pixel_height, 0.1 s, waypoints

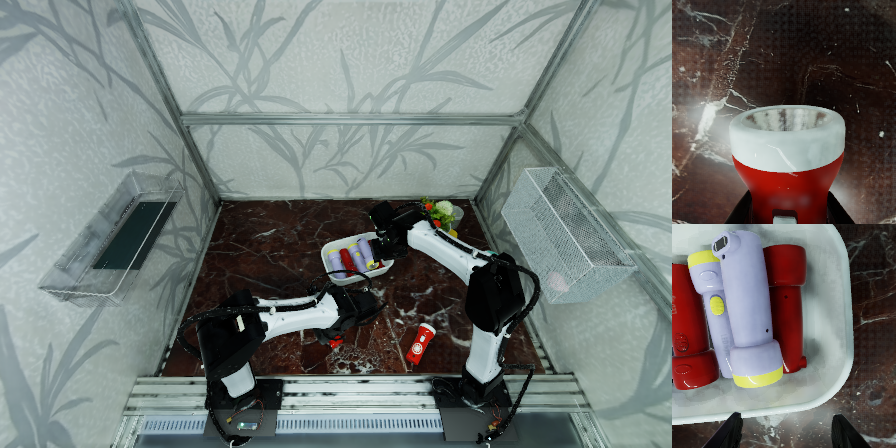R 157 760 495, -5 96 28, 98 0 18, 52. L -26 825 283, -19 96 22, 83 3 55, 37. Camera 882, 0 77 64, 100 0 0

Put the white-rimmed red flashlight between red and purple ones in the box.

R413278123499542498504 L333296120499524499463
